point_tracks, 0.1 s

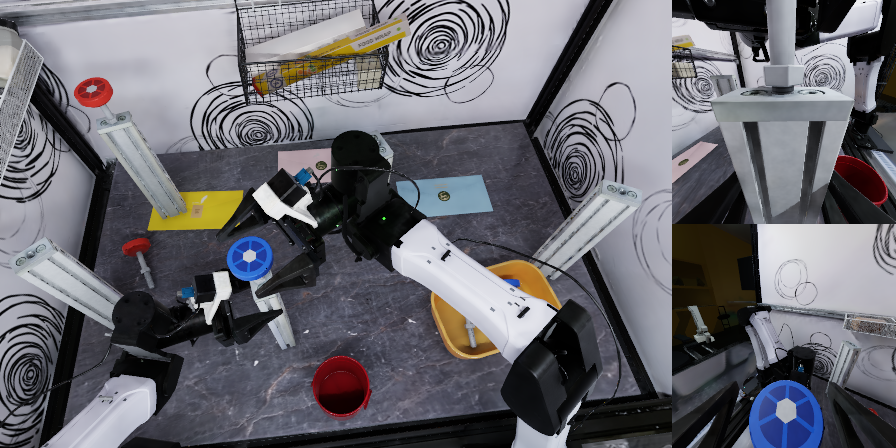R -114 47 524, -80 53 -29, -60 -69 39, 91. L -106 112 659, 95 -29 12, 31 83 -46, 61. Camera 865, -1 -50 -87
0: (322.3, 212.0, 0.559)
1: (269.5, 295.0, 0.502)
2: (223.6, 230.6, 0.546)
10: (194.4, 319.0, 0.645)
11: (275.6, 318.5, 0.641)
12: (263.4, 272.3, 0.678)

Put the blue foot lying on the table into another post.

0: (323.6, 210.3, 0.564)
1: (271.4, 292.6, 0.507)
2: (225.6, 228.4, 0.552)
10: (195.1, 318.9, 0.647)
11: (274.3, 311.8, 0.648)
12: (265.3, 278.3, 0.676)
